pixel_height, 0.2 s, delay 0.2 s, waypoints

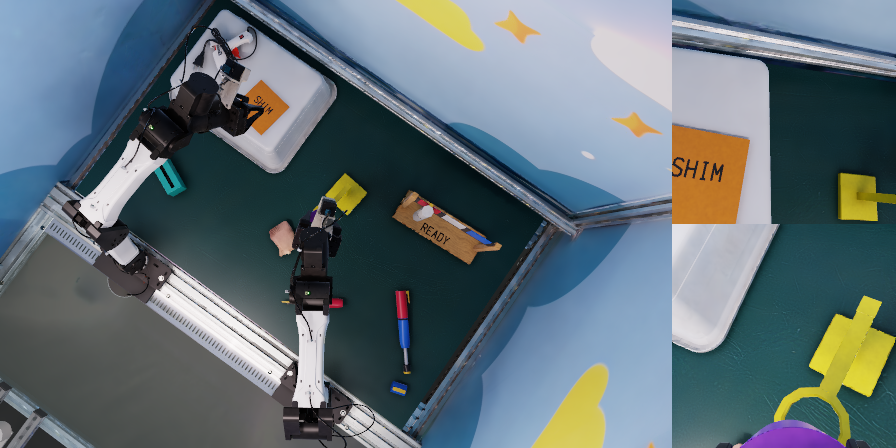R -39 1254 104, 3 70 71, 96 17 -22, 50. L -187 1153 346, 62 69 38, 74 -35 -58, 47. Camera 1471, 0 100 7, 100 0 0

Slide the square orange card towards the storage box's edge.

R323230206484485483494 L238101291514519542498
